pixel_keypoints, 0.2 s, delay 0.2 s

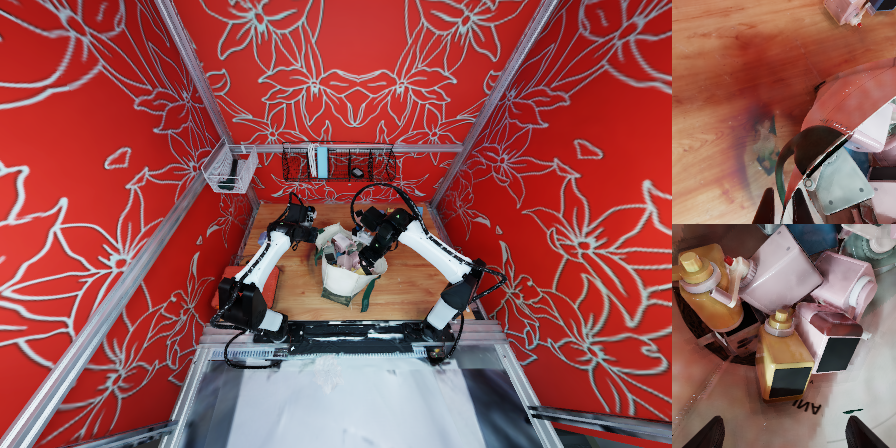R 129 140 740, -23 64 74, 70 -42 58, 73. L -101 49 843, 30 13 95, 93 17 -32, 10. Camera 879, 1 -64 -77

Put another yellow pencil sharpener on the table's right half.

R542532566525568545537555537 L465513500479517503476516498
